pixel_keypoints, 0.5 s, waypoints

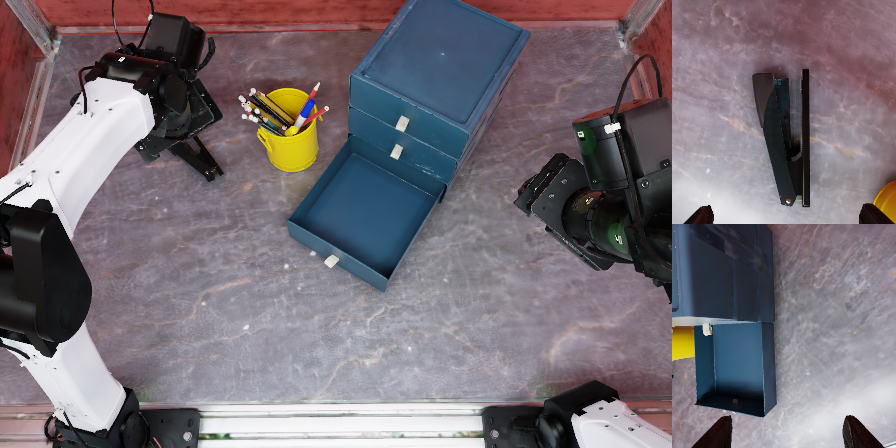R 241 -20 599, -4 -13 99, 78 61 11, 60. L -246 -147 820, -21 1 98, 81 -56 18, 77. Camera 822, -1 -39 -92

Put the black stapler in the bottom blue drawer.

R769492500688443500737505500 L328326517362337518307390508
